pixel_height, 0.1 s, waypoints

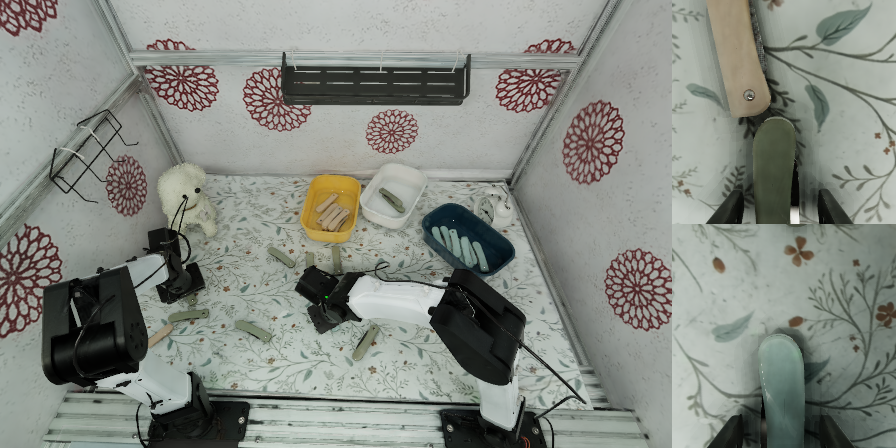R -28 778 339, -16 94 29, 86 -1 51, 47. L -404 778 415, -17 94 29, 87 0 49, 44. Camera 792, -1 77 63, 100 1 0

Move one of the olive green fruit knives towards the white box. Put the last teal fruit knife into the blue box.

R329315013499502499496 L189289013499500500497
